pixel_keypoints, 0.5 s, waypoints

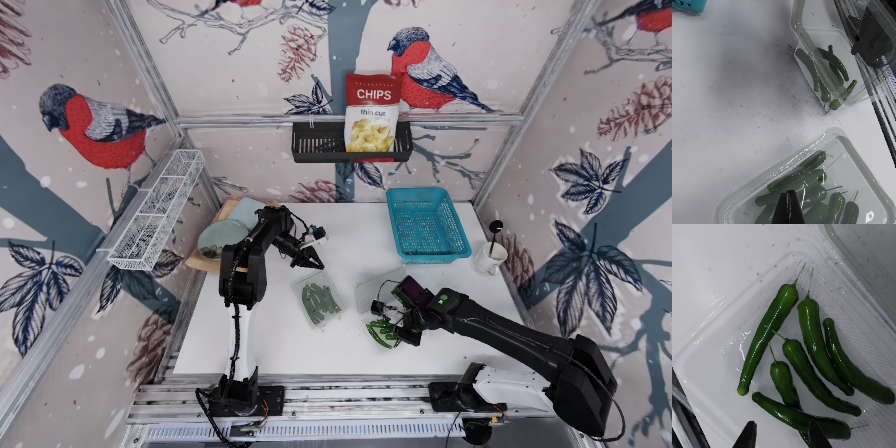R 180 311 797, -27 54 80, 35 -71 60, 26. L -51 137 892, 80 57 20, -9 44 -89, 0. Camera 898, 0 -64 -77

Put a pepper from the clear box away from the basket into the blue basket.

R562667509540669536550659517 L454532500484566495485559505
